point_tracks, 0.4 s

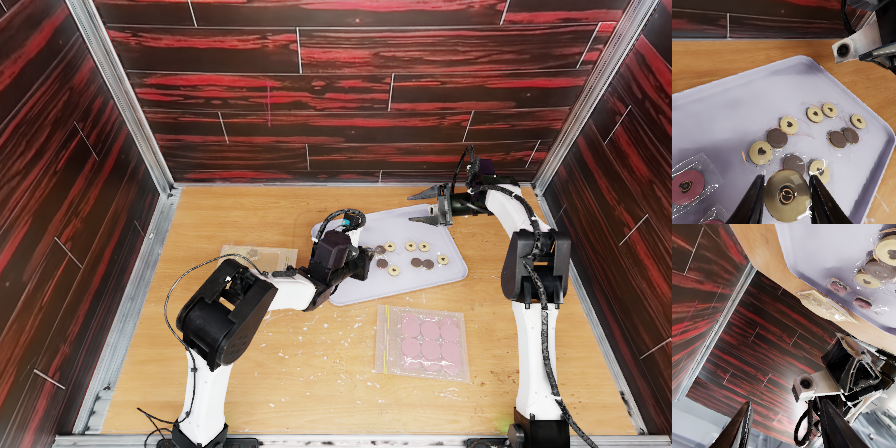R 192 -38 988, -97 9 20, 7 99 -11, 46. L 72 69 984, 55 -25 79, 83 19 -52, 29. Camera 899, 0 -63 -78
0: (463.5, 203.8, 0.964)
1: (412.2, 195.6, 0.992)
2: (414.5, 221.7, 0.985)
10: (338.6, 268.4, 0.889)
11: (373.9, 254.2, 0.971)
12: (356.5, 249.7, 0.997)

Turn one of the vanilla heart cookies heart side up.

0: (463.4, 204.4, 0.965)
1: (412.1, 195.8, 0.992)
2: (414.4, 222.4, 0.984)
10: (323.9, 288.1, 0.887)
11: (351.8, 286.4, 0.988)
12: (336.7, 277.1, 1.005)
